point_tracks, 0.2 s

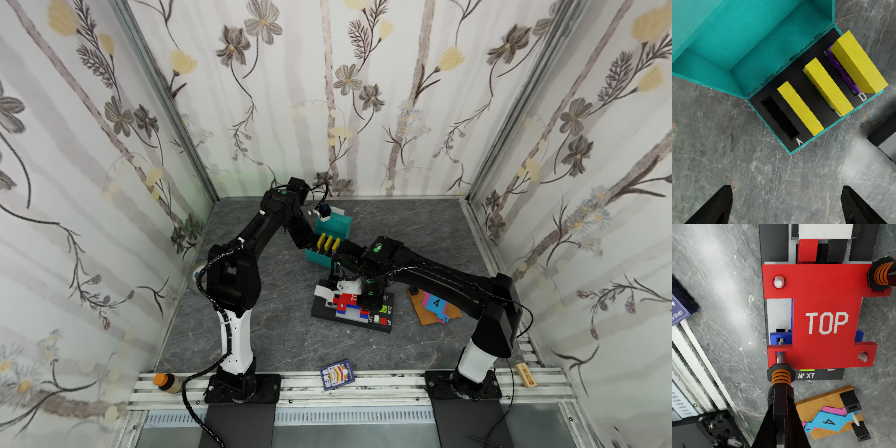R 94 220 781, 1 62 78, 21 -77 61, 7. L -107 42 937, 17 44 88, 49 74 -46, 78. Camera 908, 0 -63 -78
0: (372.8, 282.1, 0.687)
1: (368.3, 305.8, 0.772)
2: (369.6, 296.8, 0.789)
10: (294.0, 220.5, 0.831)
11: (311.2, 247.3, 0.915)
12: (298.7, 225.7, 0.960)

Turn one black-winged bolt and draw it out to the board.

0: (372.5, 281.5, 0.687)
1: (368.5, 304.4, 0.774)
2: (369.4, 297.8, 0.786)
10: (294.0, 220.6, 0.831)
11: (311.2, 247.5, 0.915)
12: (298.7, 225.7, 0.960)
